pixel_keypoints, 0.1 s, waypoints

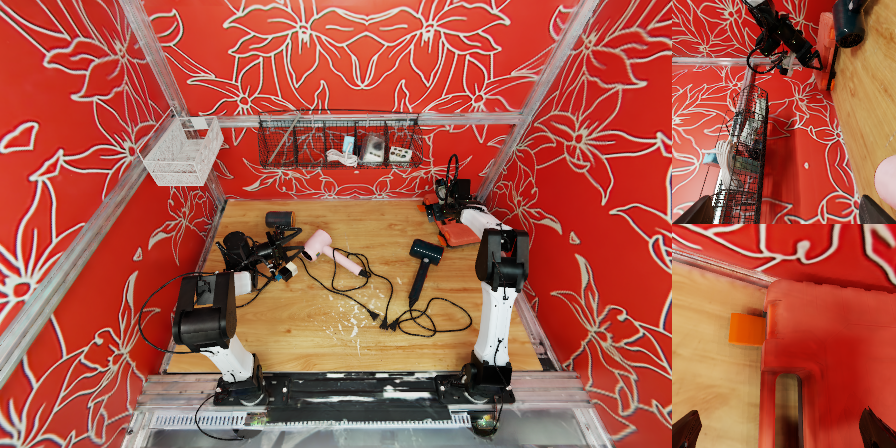R 413 -59 1080, 2 -6 100, 96 -27 -4, 94. L -114 49 836, 91 -32 27, 1 66 75, 85. Camera 877, -1 -65 -76

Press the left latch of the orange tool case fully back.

R606474508586481516616459492 L425544500465540504461507496
